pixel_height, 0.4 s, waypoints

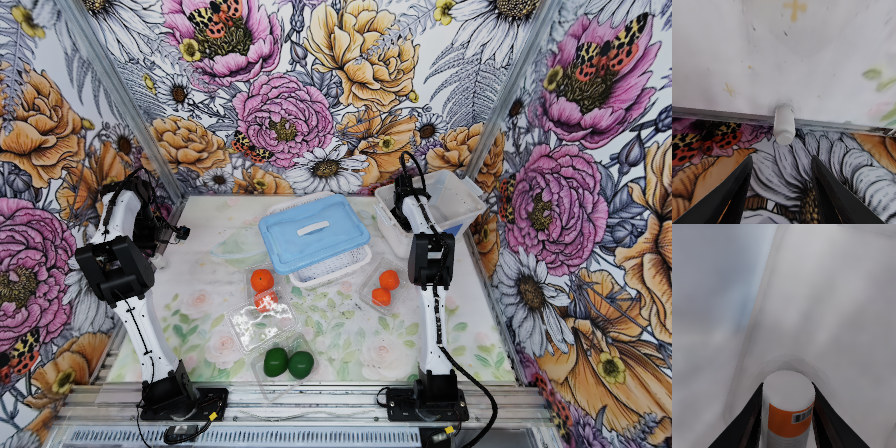R 270 834 707, 24 91 35, 64 12 -76, 43. L -576 756 540, -22 97 -3, 13 0 -99, 60. Camera 867, 1 76 64, 100 -1 0

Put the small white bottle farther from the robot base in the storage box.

R406223035500501500489 L153247111499500501501
